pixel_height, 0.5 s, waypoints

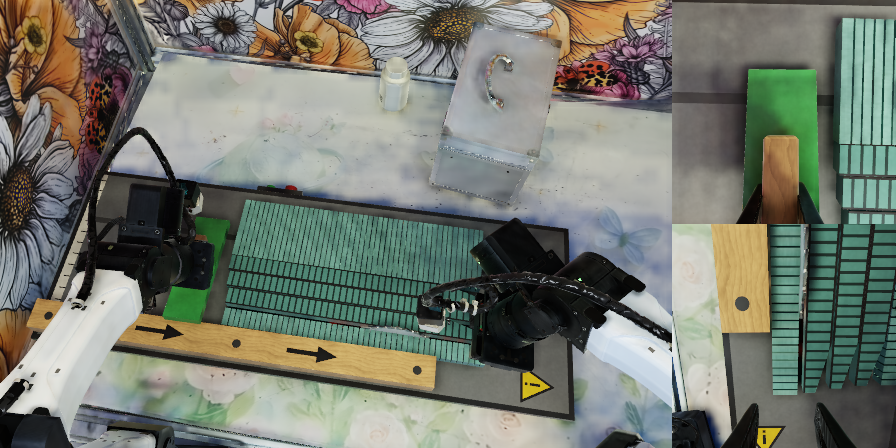R 179 763 202, -24 97 4, 16 0 99, 38. L -231 800 340, 6 90 43, 99 0 -14, 20. Camera 896, -2 89 45, 100 2 0

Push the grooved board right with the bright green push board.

R478341133501500500499 L203255090509504496480
